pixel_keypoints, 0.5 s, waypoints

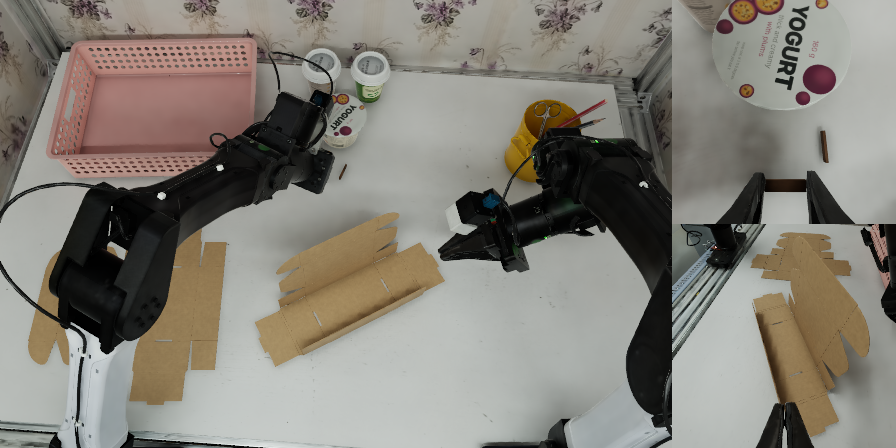R 154 39 751, -82 37 44, -16 -88 45, 0. L -35 -104 940, 28 -12 95, 90 39 -21, 28. Camera 842, 0 -44 -90

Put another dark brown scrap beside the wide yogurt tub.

R698496498614554499610534499 L462416534493422534471409530
